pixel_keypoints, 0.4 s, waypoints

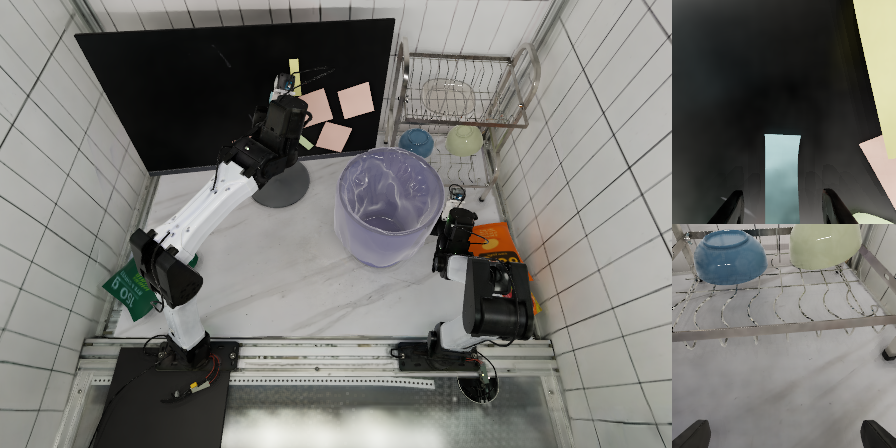R 312 -41 1017, 13 -58 80, 99 14 -6, 93. L -145 -257 815, -23 -66 71, 93 6 36, 47. Camera 955, 0 -48 -88

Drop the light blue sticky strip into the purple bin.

L443371506448335501427330510
